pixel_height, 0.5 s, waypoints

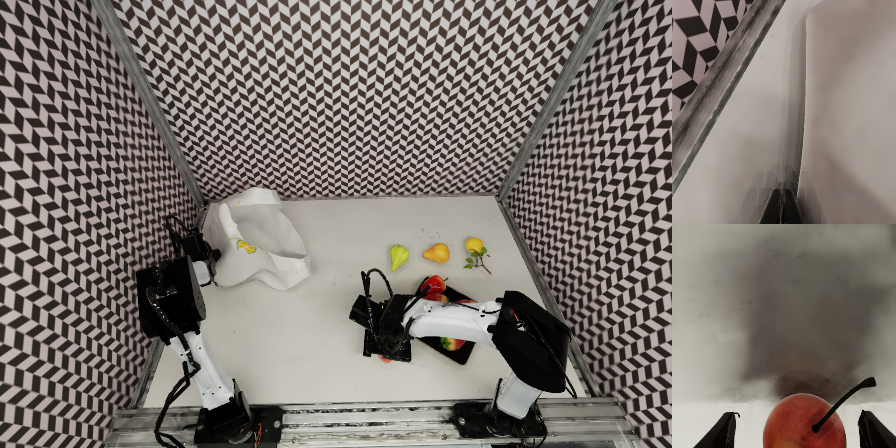R 113 863 263, -1 100 -1, 99 1 -14, 69. L -431 866 561, -28 71 64, 91 0 41, 2. Camera 889, -1 77 63, 100 2 0

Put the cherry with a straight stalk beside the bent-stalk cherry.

R386355019499501499497 L210260023501501500498
